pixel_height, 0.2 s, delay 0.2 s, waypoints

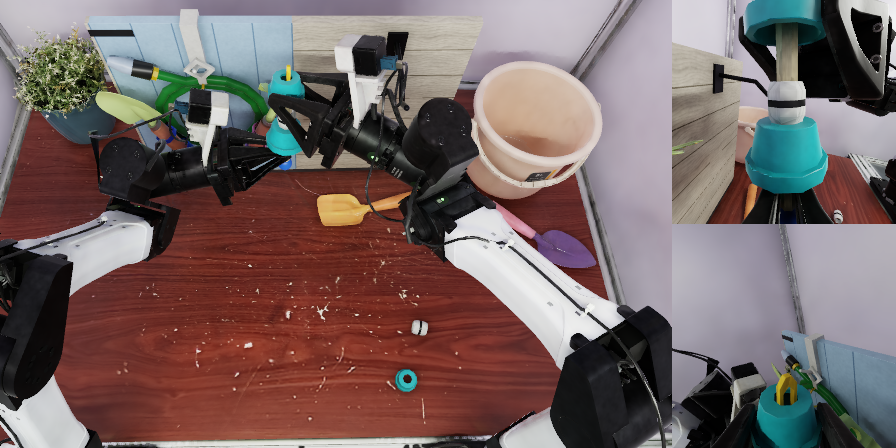R -29 478 408, -88 -13 46, 42 22 88, 42. L -44 575 390, 97 -17 15, 12 -18 -98, 11. Camera 861, 5 90 44, 100 -5 0

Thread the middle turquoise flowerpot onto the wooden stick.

R291095381504501502458 L279151286500499501489
